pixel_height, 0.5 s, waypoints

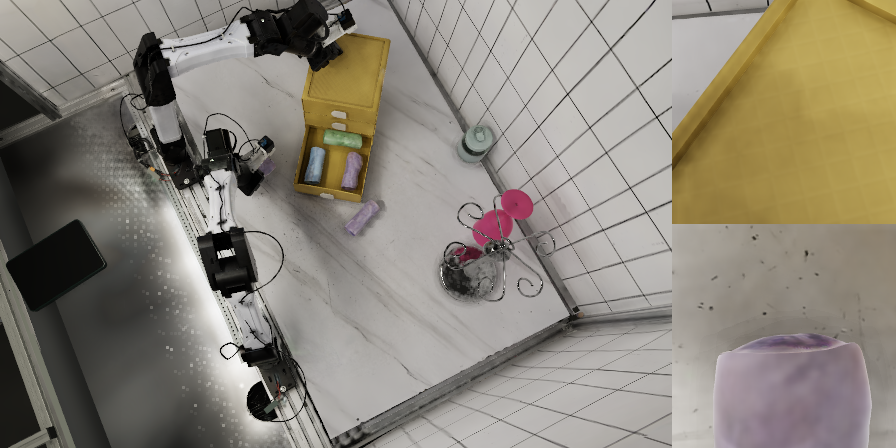R -212 1338 448, 31 92 26, 73 -5 -69, 30. L 4 1155 707, 64 73 26, 38 0 -93, 0. Camera 1391, 0 97 23, 100 0 0

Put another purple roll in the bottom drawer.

R255172075504501502484 L336054227498500504500
